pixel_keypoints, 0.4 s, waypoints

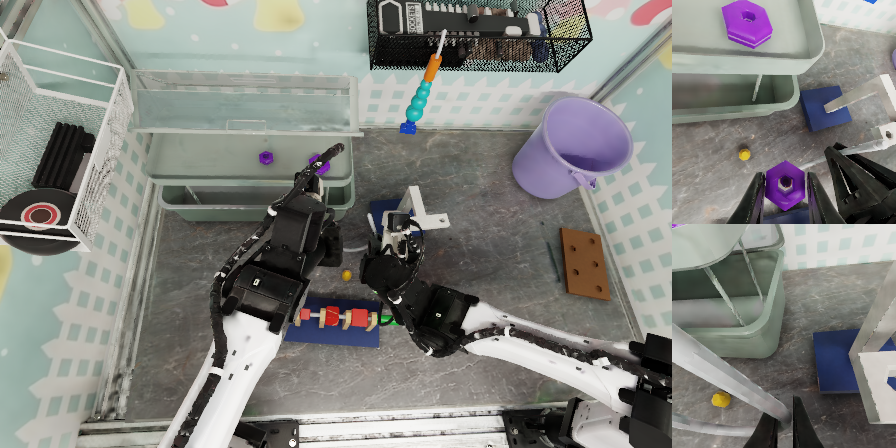R 79 33 681, -22 -58 78, 97 -4 25, 9. L -20 9 602, 27 -31 91, 96 3 -28, 26. Camera 750, 7 -40 -91

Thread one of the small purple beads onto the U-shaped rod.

R560586501534525503543523499 L466550516495511519485511507
